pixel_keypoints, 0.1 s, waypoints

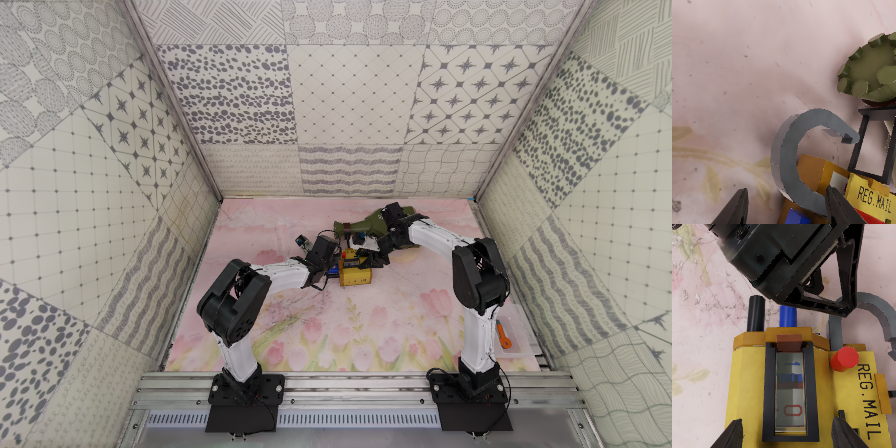R 84 121 921, -71 50 49, -10 -76 64, 52. L -35 125 964, 14 -4 99, 72 -68 -13, 47. Camera 882, 0 -63 -77

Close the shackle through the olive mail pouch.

R550531508523567513521544505 L484559520499540517485562518
